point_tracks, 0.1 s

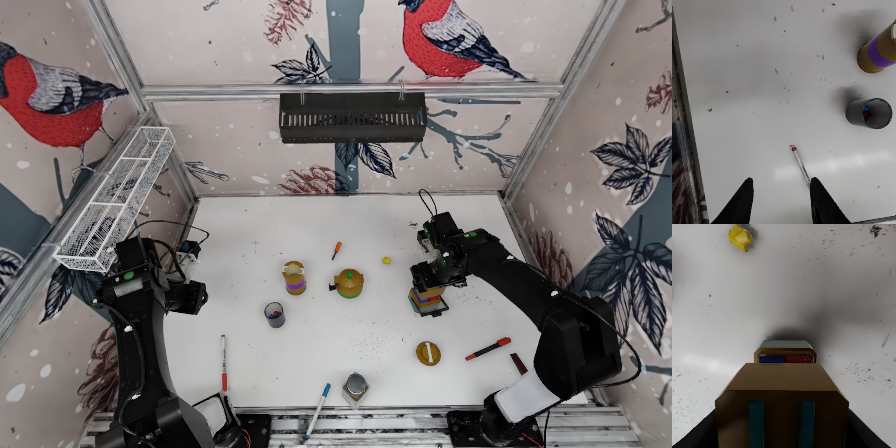R 248 152 871, -6 45 89, 97 -20 16, 72. L -324 168 762, 7 26 96, 99 12 -11, 40. Camera 883, -1 -64 -77
0: (446.1, 266.6, 0.764)
1: (413.9, 285.8, 0.864)
2: (445.9, 277.8, 0.879)
10: (165.9, 294.0, 0.646)
11: (207.7, 298.8, 0.759)
12: (183.3, 294.9, 0.765)

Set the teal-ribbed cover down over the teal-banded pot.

0: (447.1, 267.9, 0.764)
1: (416.6, 285.9, 0.866)
2: (444.9, 279.0, 0.878)
10: (165.8, 294.0, 0.646)
11: (207.8, 298.7, 0.759)
12: (183.2, 294.8, 0.765)
